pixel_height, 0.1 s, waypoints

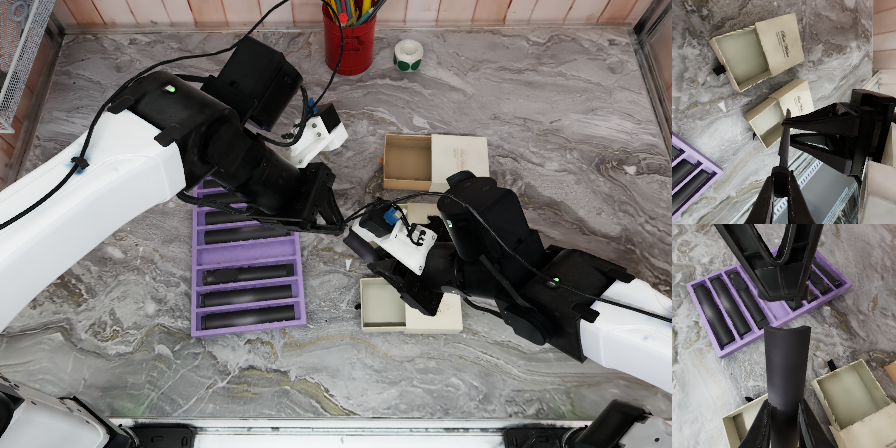R 50 577 202, -67 68 32, 43 0 90, 20. L -10 515 227, 61 79 -11, 73 -60 -33, 11. Camera 693, -1 92 40, 100 1 0

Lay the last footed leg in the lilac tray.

R381261117500500500480 L336226172499500500489
